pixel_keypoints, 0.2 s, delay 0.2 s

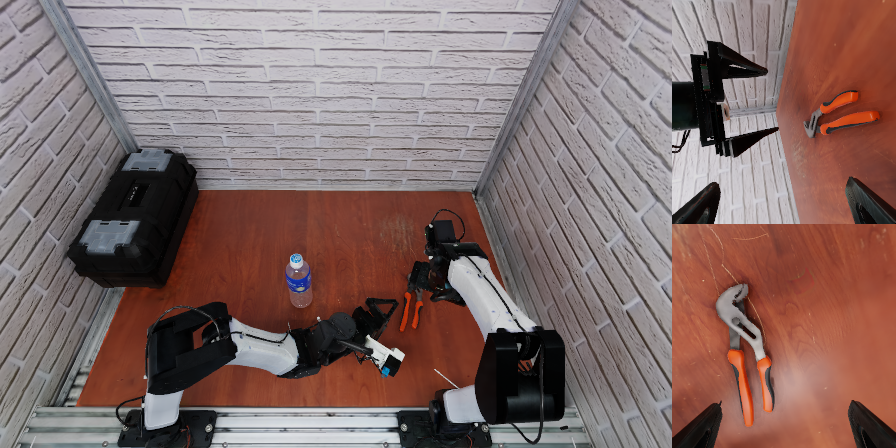R 254 167 874, 14 42 90, 92 29 -28, 91. L 120 218 819, 79 -25 55, -21 73 64, 91. Camera 893, 2 -63 -78

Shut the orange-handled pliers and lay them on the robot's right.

R611565473579571479627596482 L510670495541658500558616497
